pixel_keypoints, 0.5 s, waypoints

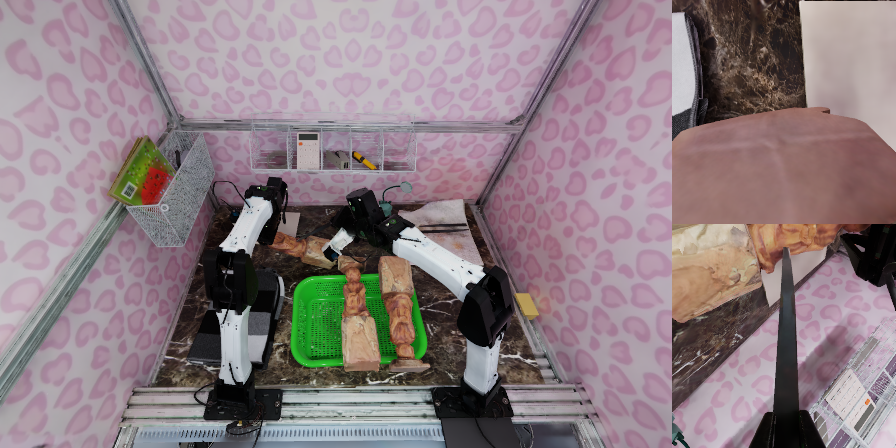R -2 -6 853, -52 -10 85, -68 -56 -48, 15. L -240 39 949, -30 44 84, 14 -85 50, 53. Camera 889, -1 -65 -76

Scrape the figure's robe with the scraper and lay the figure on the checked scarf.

R502493484480488475476483481 L434493499431511489429524510
